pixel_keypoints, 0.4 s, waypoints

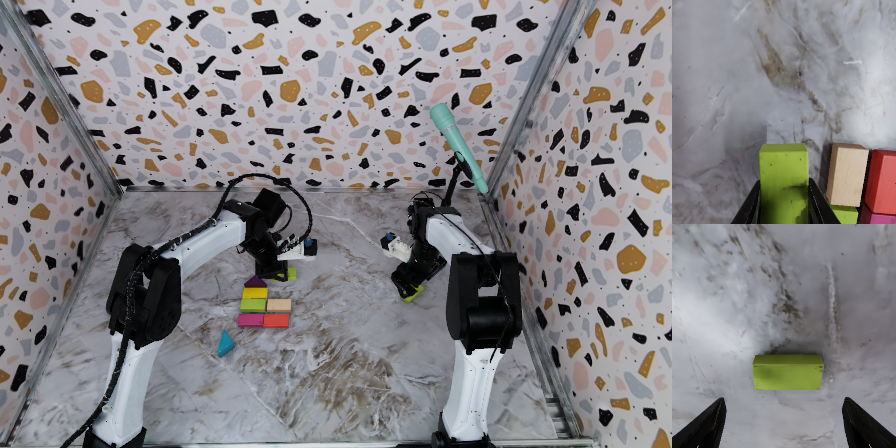R 194 148 981, -2 64 77, 74 -51 45, 83. L -131 120 981, 29 57 77, 12 78 -62, 29. Camera 897, 3 -64 -77

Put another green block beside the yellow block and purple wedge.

R586555516563615514591577516 L426548520447598517448578511
